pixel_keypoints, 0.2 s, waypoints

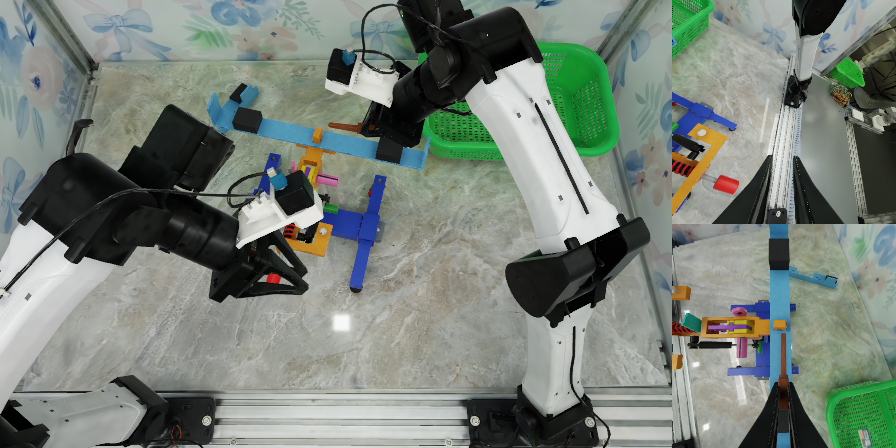R 49 -142 683, -51 20 84, 26 -89 37, 9. L -46 61 536, 76 43 48, 9 66 -75, 23. Camera 844, -1 -39 -92

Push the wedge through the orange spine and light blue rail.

R584314521528374518532358513 L366514500461603497460558503
